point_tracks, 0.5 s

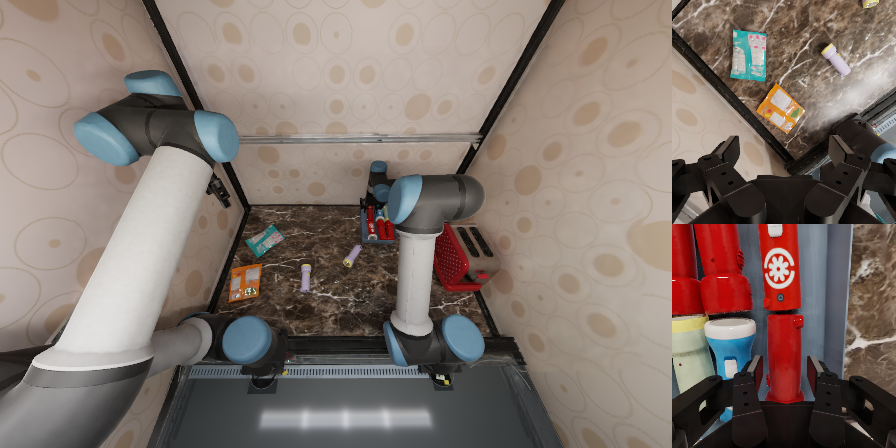R 192 -70 1142, 0 65 76, -100 -7 5, 42. L -344 -75 603, -1 64 77, 77 50 -41, 85. Camera 884, 0 -64 -77
0: (373.6, 195.0, 1.051)
1: (376.2, 211.7, 1.141)
2: (364.9, 211.0, 1.144)
10: (197.5, 162.7, 0.511)
11: (228.2, 206.7, 0.581)
12: (209.0, 190.8, 0.624)

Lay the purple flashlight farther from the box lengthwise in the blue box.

0: (374.2, 190.5, 1.032)
1: (378.0, 207.8, 1.121)
2: (364.0, 207.0, 1.126)
10: (197.5, 162.7, 0.511)
11: (228.2, 206.8, 0.581)
12: (209.1, 190.8, 0.624)
